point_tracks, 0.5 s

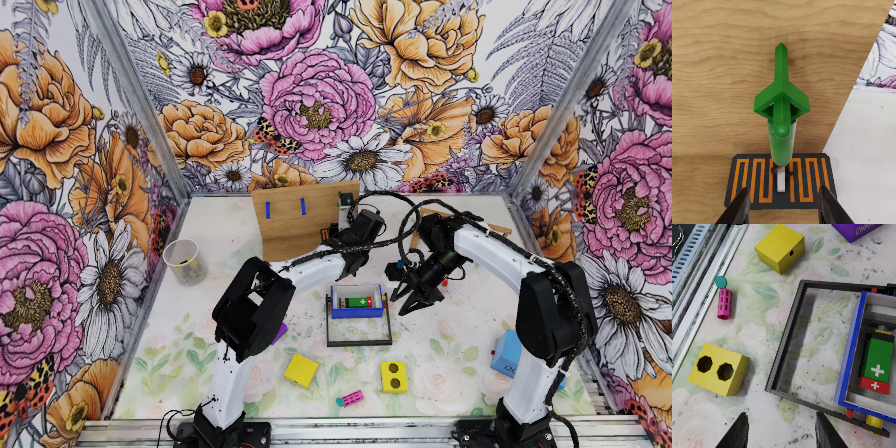R 148 187 814, -61 73 31, -33 -59 74, 39. L 23 3 962, -12 -37 92, 99 -11 9, 40. Camera 880, 0 -65 -76
0: (435.6, 268.8, 0.777)
1: (405.7, 314.2, 0.793)
2: (393.9, 295.0, 0.836)
10: (351.6, 243.6, 0.851)
11: (355.3, 224.0, 0.964)
12: (333.7, 226.4, 0.959)

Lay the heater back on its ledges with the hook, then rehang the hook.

0: (448.1, 264.7, 0.786)
1: (415.1, 307.4, 0.805)
2: (405.0, 287.8, 0.850)
10: (350.2, 236.8, 0.875)
11: (354.0, 219.3, 0.989)
12: (332.8, 221.4, 0.983)
